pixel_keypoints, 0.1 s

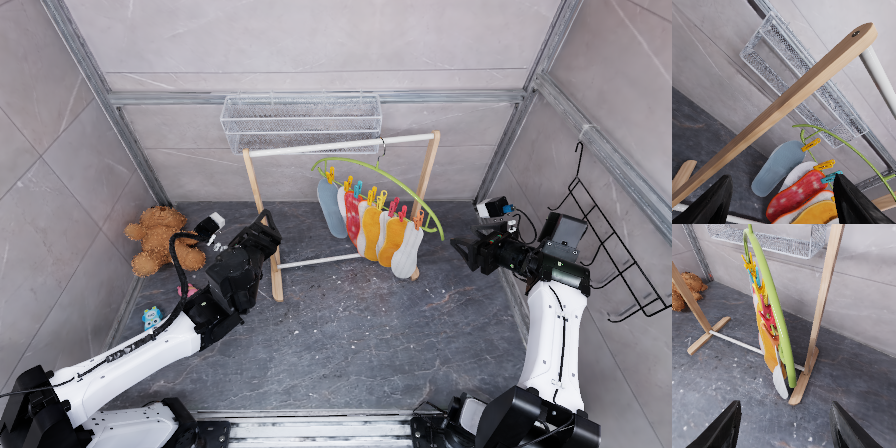R 286 28 733, -53 -31 79, 82 -42 39, 63. L -175 0 735, 0 -73 69, 68 -50 -53, 70. Camera 895, 0 -66 -75

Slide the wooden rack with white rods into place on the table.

R681551494616530496639507492 L427549483441460461424492474
